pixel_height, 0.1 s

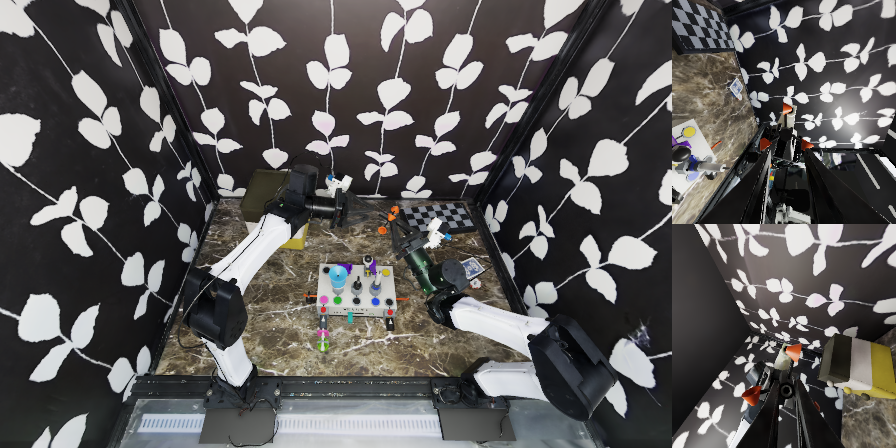R 161 553 458, -47 -33 82, -3 93 36, 16. L 86 536 476, 98 18 2, 18 -97 -14, 37. Camera 886, 1 77 63, 100 -1 0

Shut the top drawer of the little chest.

R395223334500500500485 L367212353501500500501
